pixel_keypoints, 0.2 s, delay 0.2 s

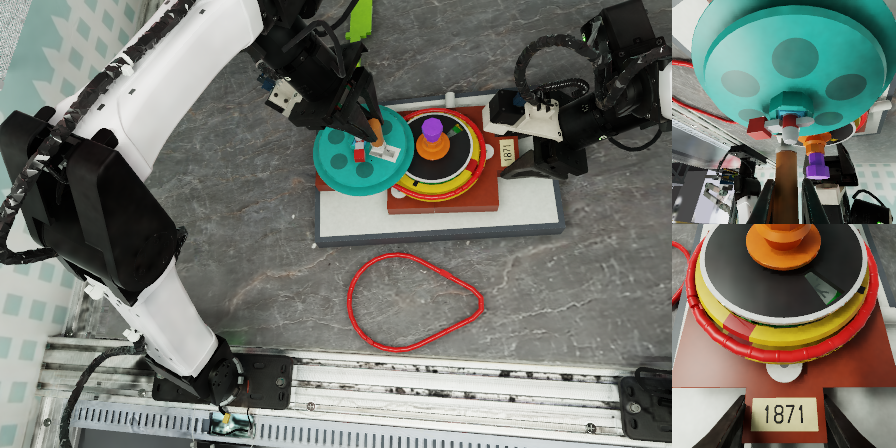R 238 -95 694, -55 24 80, 4 -95 32, 50. L 41 -119 620, 62 46 64, 41 -88 24, 15. Camera 712, -20 -31 -93

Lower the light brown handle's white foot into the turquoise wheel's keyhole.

R756343500673411509672382491 L471268519537350515531370522
